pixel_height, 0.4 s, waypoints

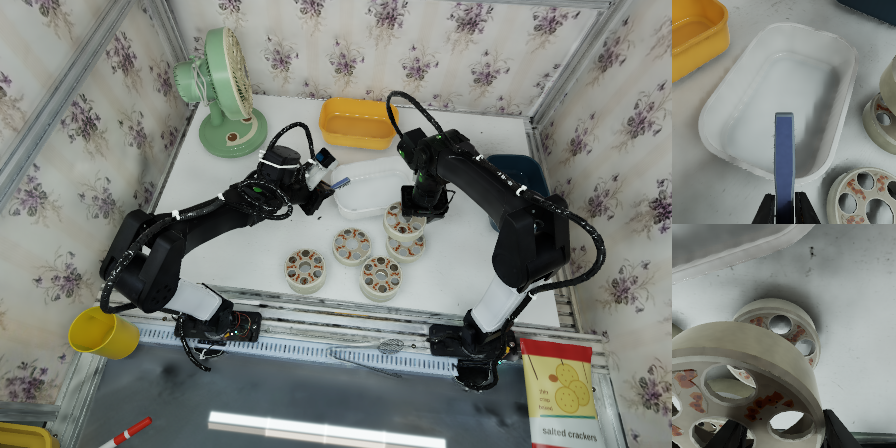R 201 771 447, 2 100 -4, 100 -2 -5, 42. L -17 748 515, 68 58 45, 57 -3 -82, 10. Camera 894, 0 87 49, 100 0 0

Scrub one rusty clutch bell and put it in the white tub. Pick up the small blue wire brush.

R416201144502423504458 L354203188499500507490
